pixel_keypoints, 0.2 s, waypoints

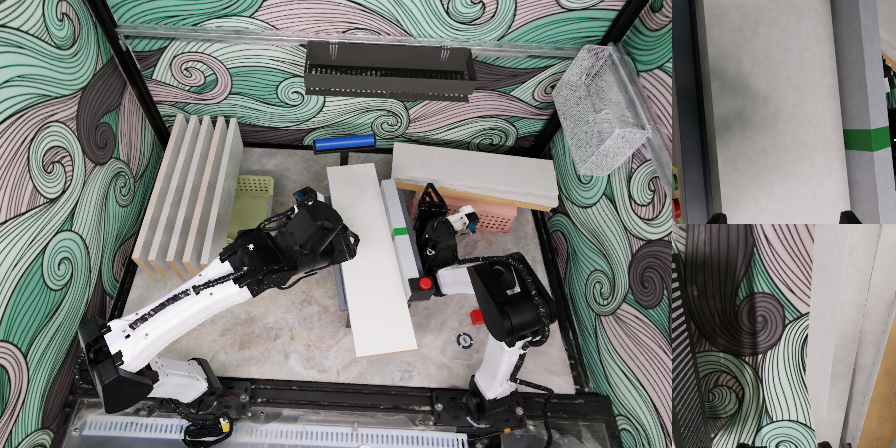R 232 -81 1012, 10 -85 52, -2 52 85, 29. L 16 38 793, 50 -9 86, 80 -33 -50, 49. Camera 1000, 2 -51 -86

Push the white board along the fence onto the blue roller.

R593513500595442497590461503 L476562488521556504485560495
